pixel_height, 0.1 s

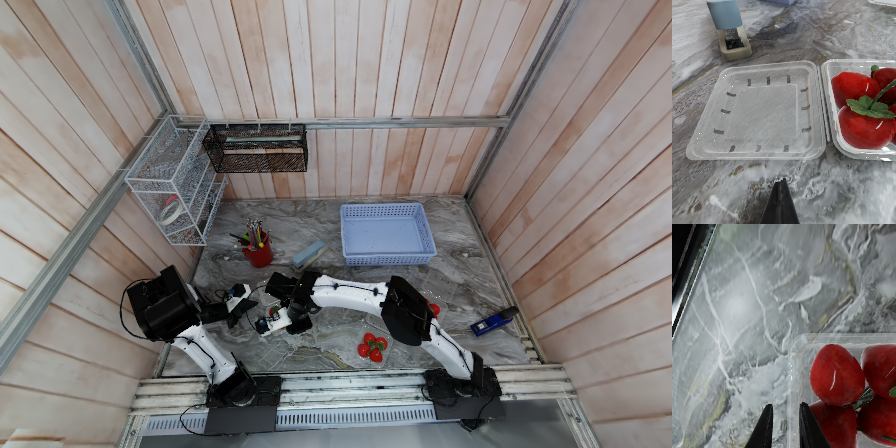R -145 852 281, -31 94 -15, -44 0 90, 19. L -281 877 368, 77 49 42, 48 0 -88, 0. Camera 900, 0 78 63, 100 1 0

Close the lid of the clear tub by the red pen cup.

R290328038500500502499 L254304008500495499500
